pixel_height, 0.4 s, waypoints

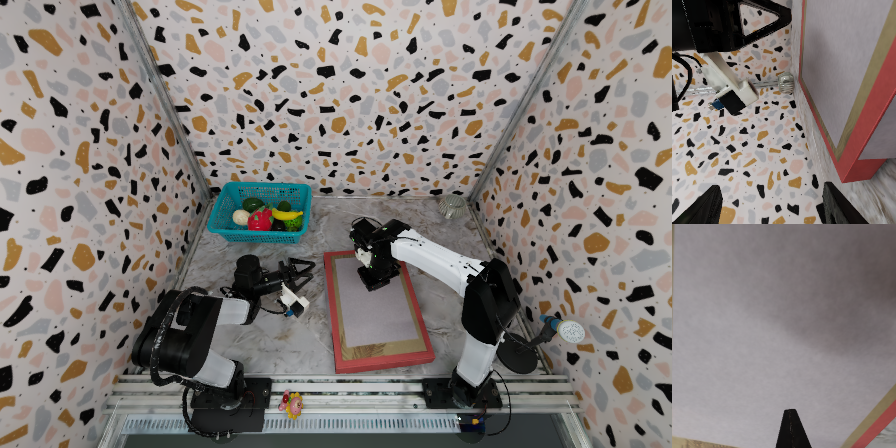R 133 751 397, -1 100 -1, 90 1 44, 0. L -59 718 426, 91 12 40, -14 99 0, 65. Camera 862, 2 76 65, 100 -2 0

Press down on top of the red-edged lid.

R375291101497499497500 L309273125492495503501
